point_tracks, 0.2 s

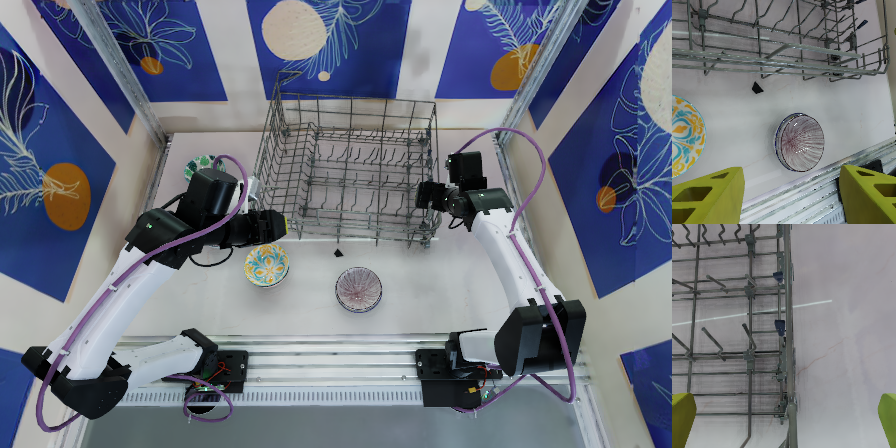R 266 -63 909, 3 -12 99, 99 14 -2, 93. L -128 11 757, 56 1 83, 82 -15 -55, 47. Camera 960, -1 -51 -86
0: (458.5, 201.4, 0.790)
1: (421.3, 195.3, 0.910)
2: (466.9, 201.6, 0.908)
10: (226.4, 229.3, 0.658)
11: (285.6, 226.8, 0.739)
12: (262.0, 231.5, 0.776)

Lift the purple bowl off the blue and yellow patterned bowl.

10: (262.2, 231.6, 0.702)
11: (313.5, 237.2, 0.784)
12: (289.4, 243.1, 0.817)
